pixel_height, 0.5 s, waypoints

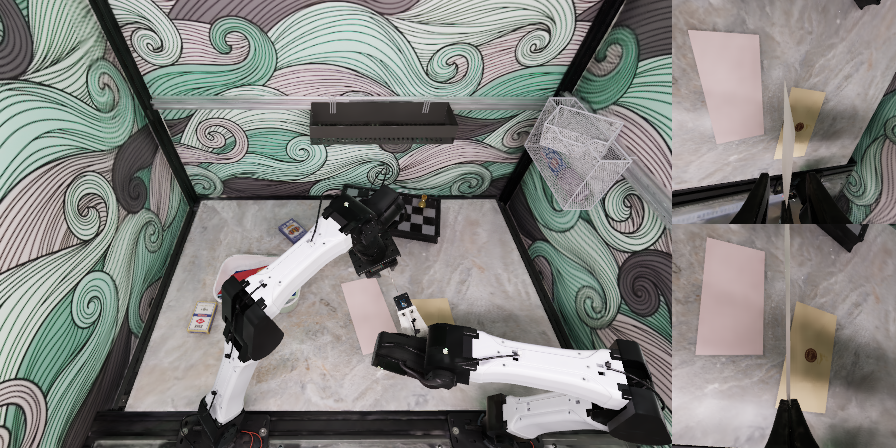R 180 722 286, 11 79 61, 92 -31 24, 1. L 112 660 423, 38 92 10, 88 -39 26, 29. Camera 884, 0 76 65, 100 0 0

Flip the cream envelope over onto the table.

R409353170486501537499 L370266258512506495501
